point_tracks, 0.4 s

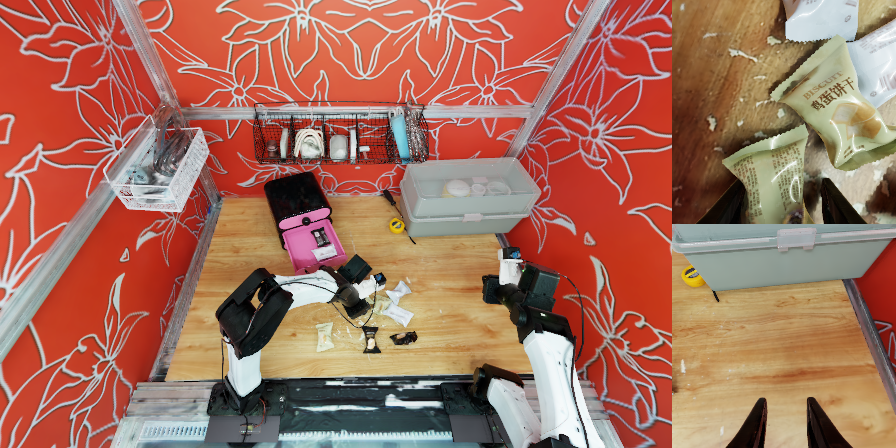R 435 156 792, 8 -18 98, 100 7 -7, 31. L 76 256 903, 37 47 80, 43 68 -59, 51. Camera 874, -1 -64 -77
0: (514.5, 298.6, 0.674)
1: (482.0, 278.9, 0.794)
2: (500.8, 280.4, 0.790)
10: (347.1, 294.3, 0.806)
11: (365.3, 314.0, 0.882)
12: (354.5, 295.1, 0.924)

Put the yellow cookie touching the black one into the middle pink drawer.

0: (514.6, 298.5, 0.674)
1: (482.2, 278.9, 0.793)
2: (500.7, 280.3, 0.790)
10: (347.3, 293.2, 0.807)
11: (364.8, 310.6, 0.887)
12: (355.1, 294.1, 0.923)
